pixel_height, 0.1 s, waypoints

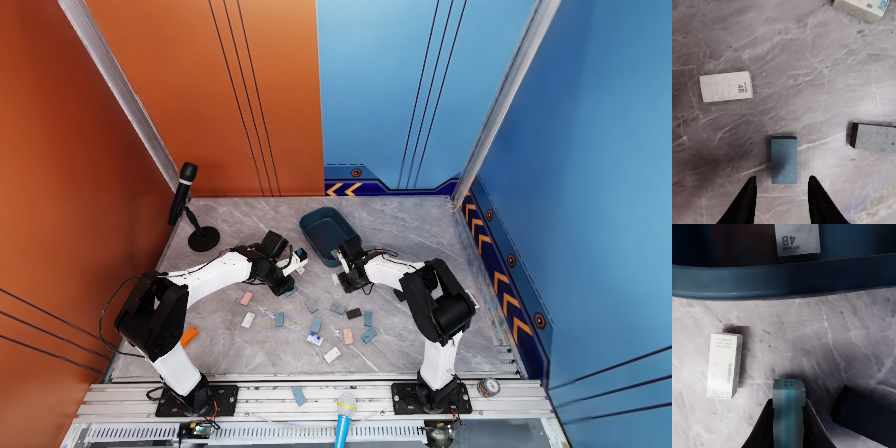R 46 861 468, -16 93 32, 90 0 44, 19. L -162 822 440, 26 94 21, 63 0 -77, 38. Camera 874, 0 76 64, 100 1 0

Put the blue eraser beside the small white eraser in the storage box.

R352285003496500498488 L287285050499500501501
